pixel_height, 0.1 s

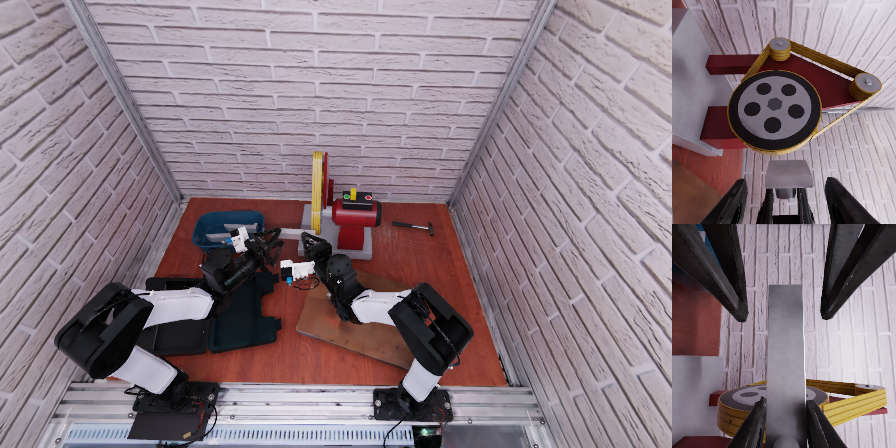R -63 668 505, -54 0 84, 0 -100 0, 27. L -144 668 507, 64 -2 77, -1 -100 -2, 55. Camera 887, 3 76 65, 100 -3 0

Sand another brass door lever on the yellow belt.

R306239220500500500473 L279238219500500500495
